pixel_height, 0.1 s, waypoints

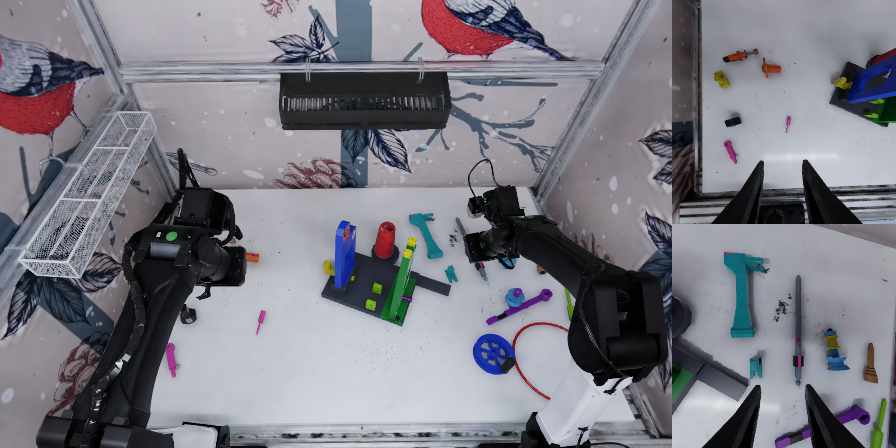R 344 766 567, 1 88 47, 98 -10 16, 45. L -210 628 412, 0 91 42, 100 0 1, 38. Camera 876, 0 76 65, 100 0 0

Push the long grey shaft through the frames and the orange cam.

R483256081501499509501 L228273248500500500500
